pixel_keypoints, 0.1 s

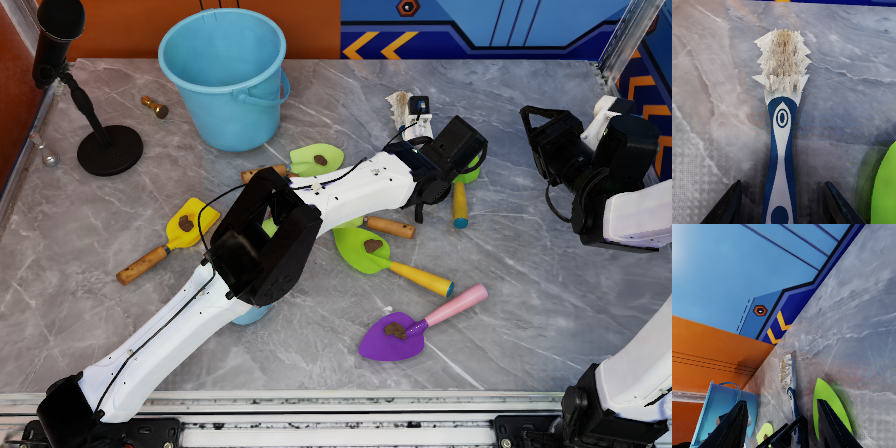R 310 -156 799, -28 -66 70, 48 54 69, 47. L 134 -119 916, -2 -33 94, 100 -4 1, 56. Camera 720, 0 -55 -84

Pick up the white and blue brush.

R742418500691332502700372498 L586426500593402500555404500
